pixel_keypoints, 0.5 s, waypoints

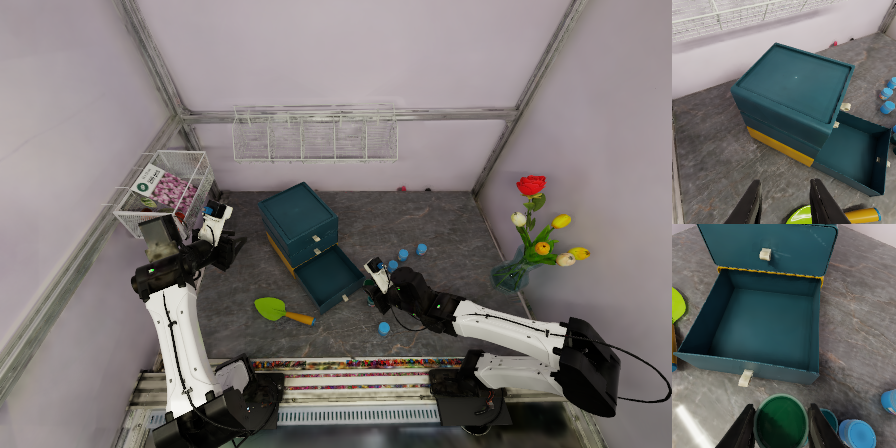R 101 180 815, -57 -10 82, 72 -55 44, 32. L -249 35 687, 40 -28 87, 89 36 -29, 34. Camera 891, 1 -62 -78

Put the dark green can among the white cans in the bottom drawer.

R520574593494560593505550583 L361548500411528498392514502
